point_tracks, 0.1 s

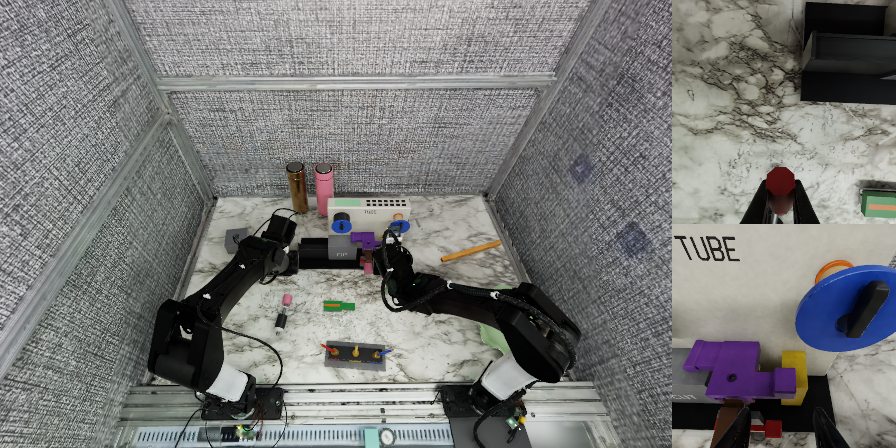R 155 76 891, -1 -43 90, 100 -1 0, 41. L -155 130 880, 0 28 96, 100 -3 1, 16. Camera 887, -1 -63 -78
0: (394.5, 272.0, 0.782)
1: (377.0, 249.3, 0.891)
2: (397.2, 249.1, 0.891)
10: (276.5, 260.9, 0.765)
11: (290.4, 267.1, 0.880)
12: (278.3, 267.6, 0.880)

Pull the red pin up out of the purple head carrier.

0: (394.3, 269.6, 0.781)
1: (377.2, 246.5, 0.888)
2: (397.8, 246.7, 0.888)
10: (266.3, 263.0, 0.787)
11: (278.6, 277.2, 0.892)
12: (272.1, 277.2, 0.893)
